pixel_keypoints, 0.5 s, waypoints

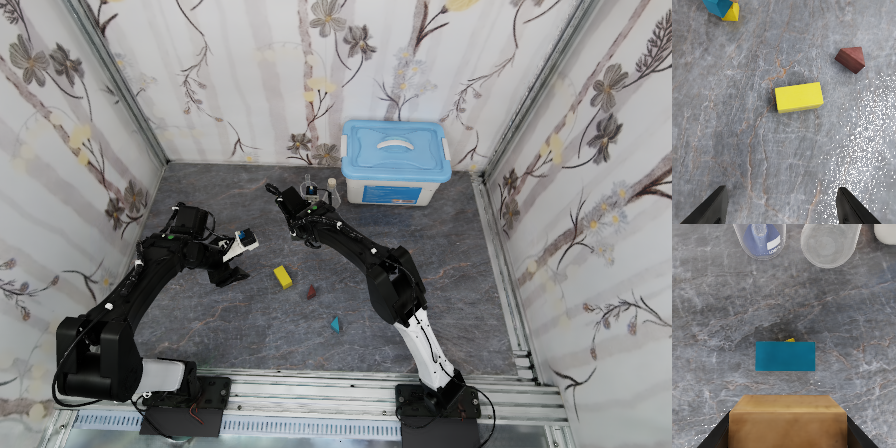R -68 18 1031, 0 7 100, 100 3 -1, 59. L -247 107 921, 50 26 83, 39 78 -48, 67. Camera 974, 2 -54 -84

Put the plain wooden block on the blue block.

R473493520465498518488499517 L369549500410584498402539502
